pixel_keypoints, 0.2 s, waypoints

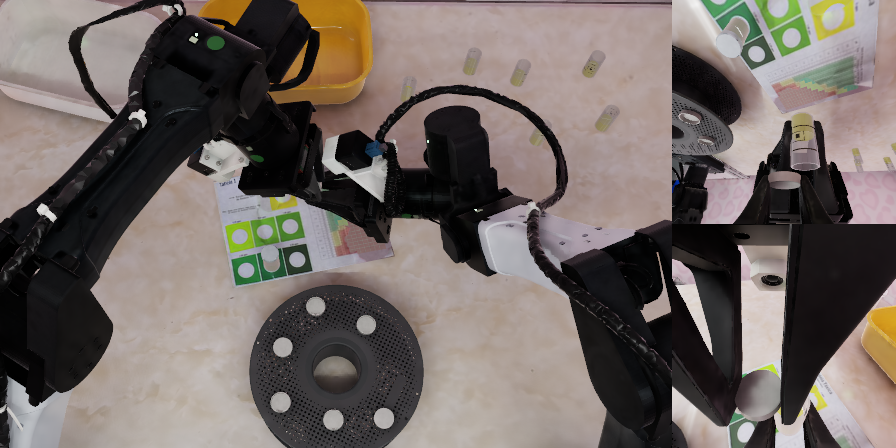R -22 -39 846, -94 -4 33, 17 -91 38, 20. L -26 -44 799, 42 43 80, 19 -90 39, 22. Camera 877, 2 -38 -92

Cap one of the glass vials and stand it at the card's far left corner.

R577458499478468502481445494 L421353503477425498473448509
